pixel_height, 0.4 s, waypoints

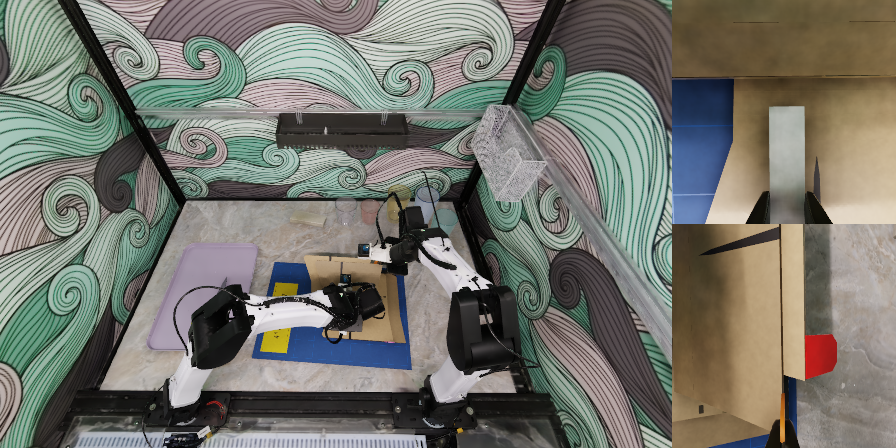R 130 757 490, -39 86 32, 7 -32 95, 2. L 19 843 354, 3 92 38, 100 -1 -7, 19. Camera 887, 0 76 65, 100 0 0

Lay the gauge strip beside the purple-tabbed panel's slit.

R381262130500500500498 L345319037503499500494
